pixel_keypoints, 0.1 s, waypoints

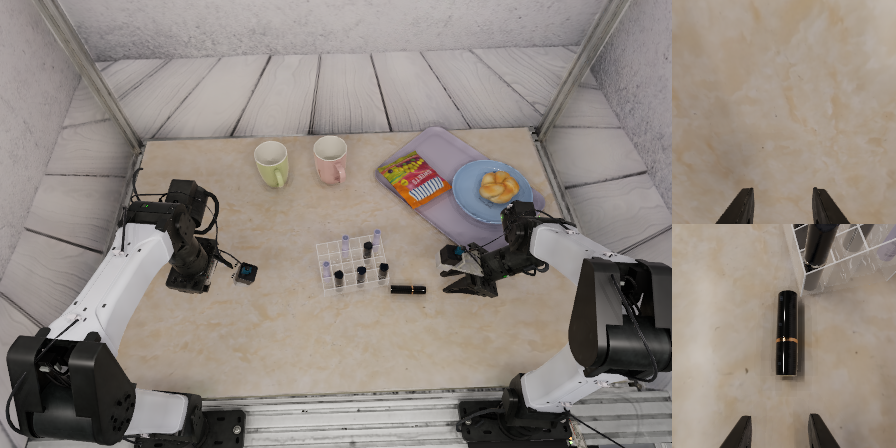R 238 122 869, -67 38 63, 2 -85 53, 33. L -257 108 806, 0 46 89, -17 88 -45, 32. Camera 873, -1 -53 -85

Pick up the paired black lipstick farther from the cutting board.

R659562516607605506604567510 L335547492358607486366566492
